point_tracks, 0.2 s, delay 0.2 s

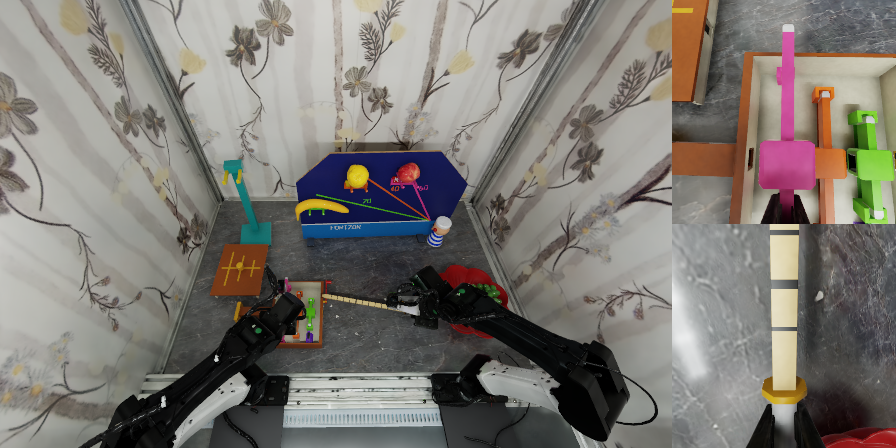R 241 270 841, -16 39 91, 18 -89 41, 13. L -163 279 838, -3 7 100, 100 0 3, 8. Camera 912, 1 -63 -78
0: (433.1, 307.4, 0.732)
1: (413.9, 317.3, 0.834)
2: (414.6, 306.1, 0.848)
10: (275.5, 326.7, 0.719)
11: (287.5, 314.9, 0.839)
12: (278.4, 314.9, 0.838)

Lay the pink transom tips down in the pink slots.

0: (433.1, 307.4, 0.732)
1: (414.0, 315.0, 0.837)
2: (414.4, 308.4, 0.845)
10: (274.5, 328.8, 0.724)
11: (285.1, 317.7, 0.844)
12: (278.6, 317.6, 0.843)
